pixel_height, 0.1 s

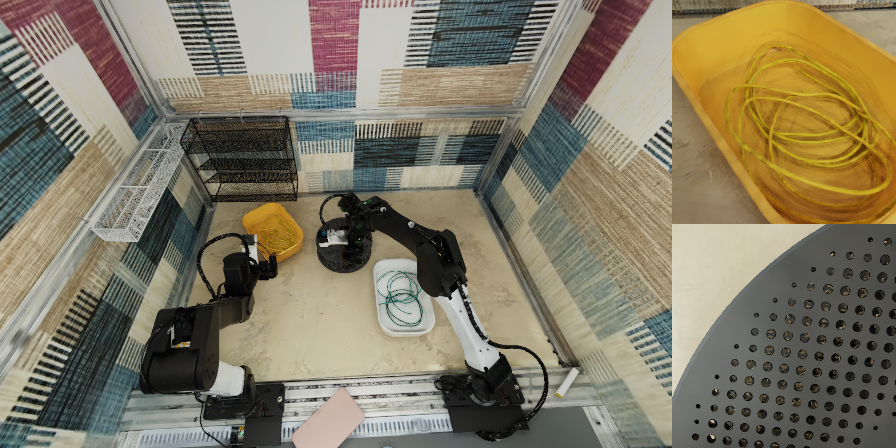R 11 810 527, -35 94 -3, -4 1 100, 92. L -263 762 495, 1 42 91, 100 1 -2, 92. Camera 869, -2 78 63, 100 2 0

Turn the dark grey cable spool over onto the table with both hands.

R343254061500500500500 L259255107
